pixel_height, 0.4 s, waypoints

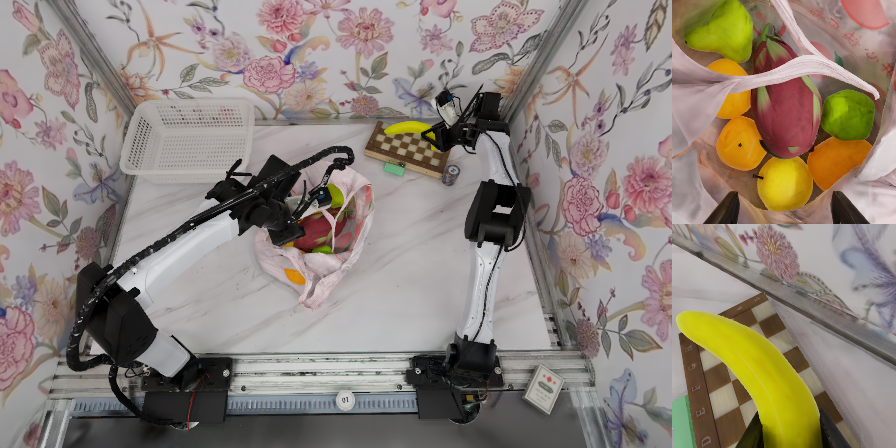R 261 847 728, -60 58 55, 75 16 65, 29. L -99 758 392, 27 91 32, 37 21 -91, 58. Camera 931, -1 89 46, 100 1 0

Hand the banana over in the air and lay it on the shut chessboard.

R426140058497499502496 L295223174500500500501
